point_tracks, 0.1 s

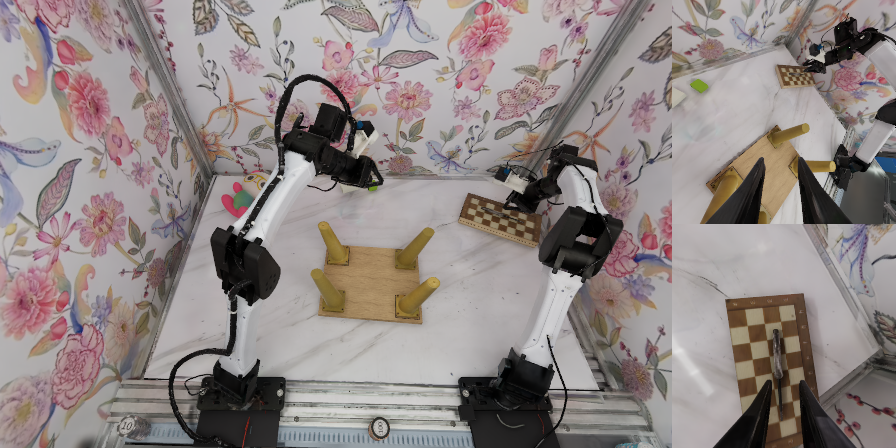R 536 -65 1004, -25 25 94, 56 -75 35, 29. L 92 -108 788, 74 20 64, 61 21 -77, 34. Camera 858, -1 -61 -79
0: (541.8, 189.7, 0.891)
1: (505.9, 208.9, 0.995)
2: (511.9, 197.4, 1.012)
10: (337.3, 163.9, 0.710)
11: (381.6, 180.9, 0.767)
12: (366.1, 178.6, 0.808)

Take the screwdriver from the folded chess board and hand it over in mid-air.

0: (538.8, 193.8, 0.904)
1: (503.8, 213.5, 1.005)
2: (509.3, 202.7, 1.024)
10: (337.2, 163.9, 0.710)
11: (381.4, 180.8, 0.767)
12: (366.0, 178.5, 0.808)
